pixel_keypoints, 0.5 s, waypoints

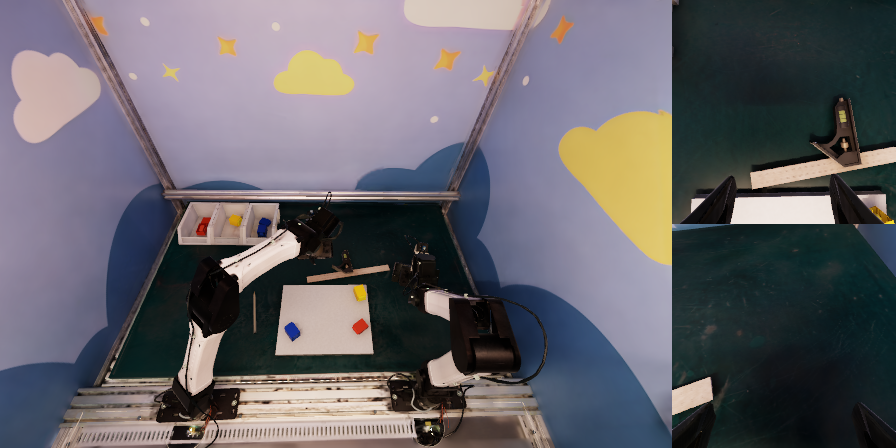R 267 160 983, 11 -16 98, 98 17 -8, 97. L -64 87 936, 2 19 98, 100 -7 -1, 67. Camera 891, 3 -67 -74

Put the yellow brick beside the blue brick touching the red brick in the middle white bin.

R582587500 L518578457530575466500582459
